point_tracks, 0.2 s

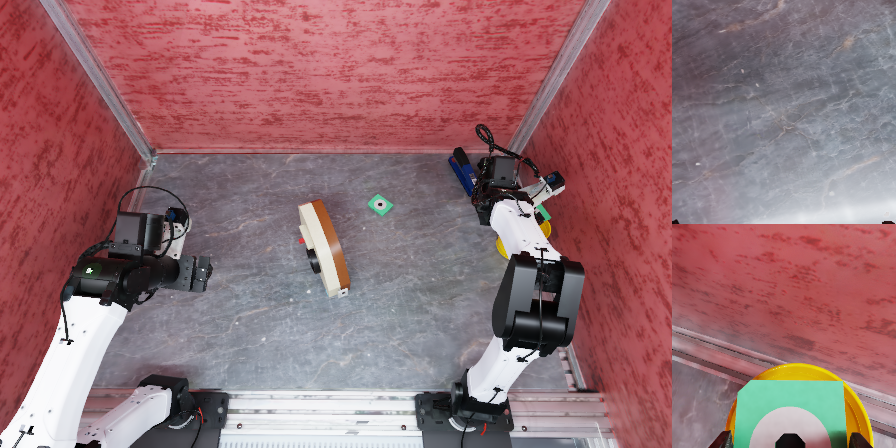R 462 -26 898, 79 9 61, 31 80 -52, 49. L -305 89 778, 8 5 100, 99 13 -8, 89. Camera 924, -1 -52 -85
0: (505.3, 207.4, 0.825)
1: (523.5, 201.9, 0.916)
2: (540.3, 224.8, 0.880)
10: (154.9, 271.6, 0.659)
11: (213.0, 271.1, 0.774)
12: (162.0, 263.7, 0.783)

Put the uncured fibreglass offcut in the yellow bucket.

0: (507.8, 207.1, 0.829)
1: (534.0, 208.8, 0.902)
2: (539.7, 217.6, 0.889)
10: (154.9, 271.7, 0.659)
11: (212.9, 271.1, 0.774)
12: (162.1, 263.8, 0.783)
